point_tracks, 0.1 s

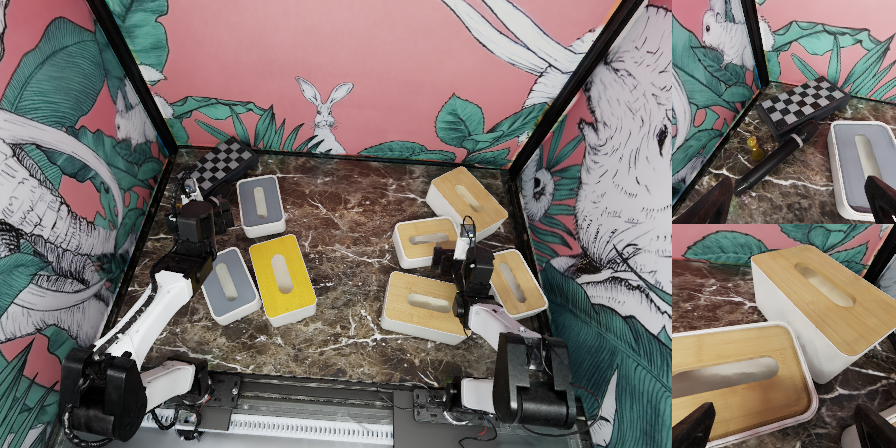R 322 62 994, 10 -51 85, 99 4 -10, 94. L -329 -41 902, -31 -55 78, 95 -24 21, 94. Camera 988, 3 -51 -86
0: (465.2, 275.5, 0.892)
1: (434.6, 246.4, 1.000)
2: (478.5, 248.2, 0.989)
10: (201.4, 235.4, 0.808)
11: (224.1, 201.7, 0.913)
12: (175.7, 212.3, 0.890)

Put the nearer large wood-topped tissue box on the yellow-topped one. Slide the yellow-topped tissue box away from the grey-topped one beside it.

0: (472.4, 274.7, 0.860)
1: (433.5, 249.9, 0.966)
2: (477.2, 246.9, 0.968)
10: (213.7, 240.7, 0.804)
11: (234.5, 209.0, 0.914)
12: (186.8, 221.3, 0.890)
